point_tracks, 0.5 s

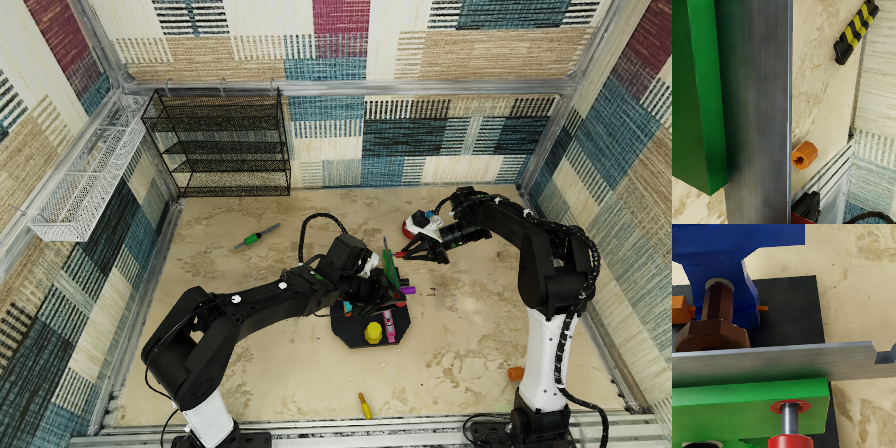R 178 74 927, -86 38 33, -5 -71 70, 15. L 133 166 812, 84 29 45, 53 -60 -60, 23. Camera 872, -1 -65 -76
0: (454.0, 235.5, 0.888)
1: (408.7, 258.9, 0.915)
2: (406.2, 248.2, 0.939)
10: (351.8, 288.3, 0.758)
11: (403.4, 295.4, 0.799)
12: (391.0, 304.9, 0.825)

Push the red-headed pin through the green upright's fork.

0: (446.9, 234.9, 0.888)
1: (402.1, 258.2, 0.917)
2: (399.6, 248.3, 0.938)
10: (351.9, 288.3, 0.757)
11: (402.7, 296.0, 0.800)
12: (391.7, 304.4, 0.823)
